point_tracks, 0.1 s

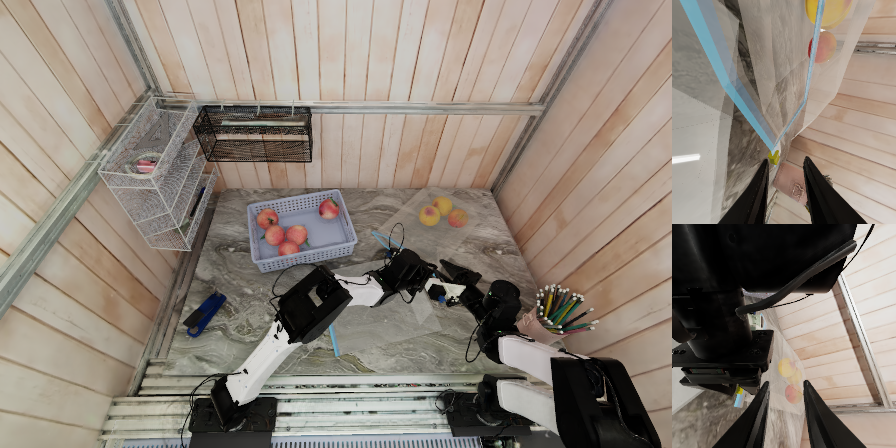R 290 122 844, -46 -57 68, 32 -82 -48, 35. L 291 147 943, 79 -7 61, 31 -81 -49, 36. Camera 882, 1 -63 -77
0: (474.7, 300.7, 0.763)
1: (436.5, 275.8, 0.857)
2: (446.1, 260.8, 0.831)
10: (405.1, 278.7, 0.870)
11: (434.8, 265.0, 0.929)
12: (426.4, 278.4, 0.957)

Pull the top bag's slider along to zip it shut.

0: (474.7, 300.8, 0.763)
1: (436.4, 275.9, 0.857)
2: (446.2, 260.6, 0.831)
10: (404.6, 281.5, 0.886)
11: (433.2, 268.8, 0.949)
12: (424.8, 281.9, 0.975)
